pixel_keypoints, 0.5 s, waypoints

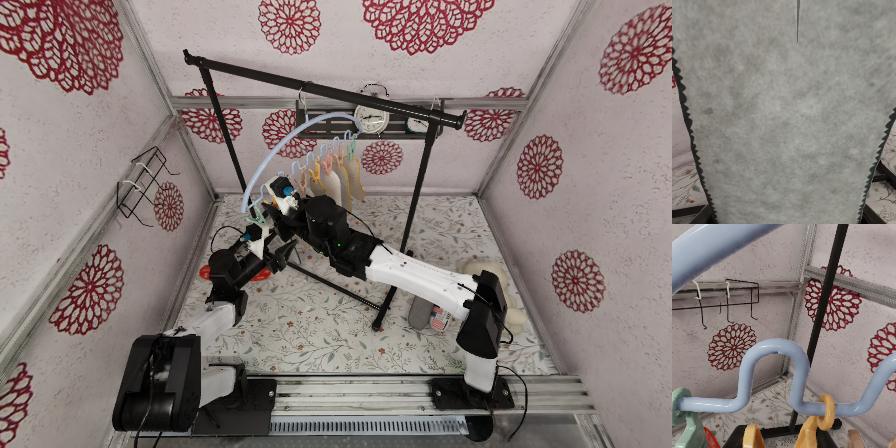R -148 -52 648, -75 -49 45, 66 -66 37, 34. L -144 38 772, 66 -60 46, 75 49 -43, 63. Camera 865, 0 -64 -77

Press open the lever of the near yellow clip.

R472502495432468504440459487 L414563502458531503440510498
